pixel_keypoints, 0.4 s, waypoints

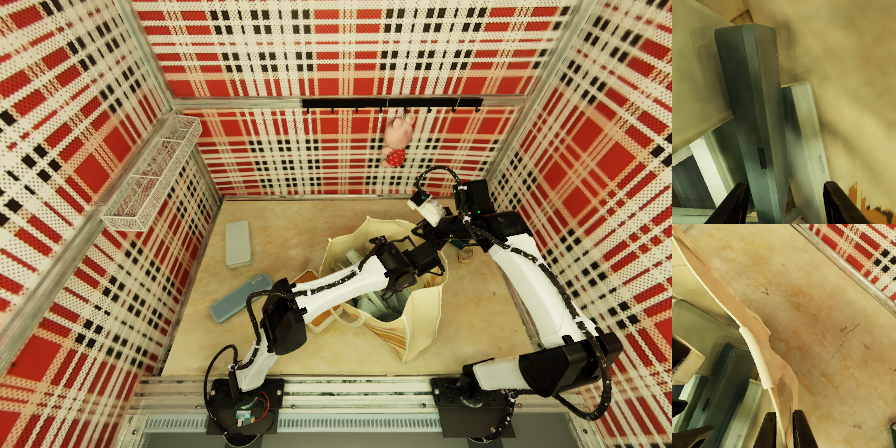R 225 17 752, -47 7 88, 67 -63 40, 9. L 163 159 791, 13 24 96, 94 -33 -5, 45. Camera 886, -1 -63 -77

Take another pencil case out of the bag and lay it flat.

R618505500579512502583505497 L557583513560583513542592508
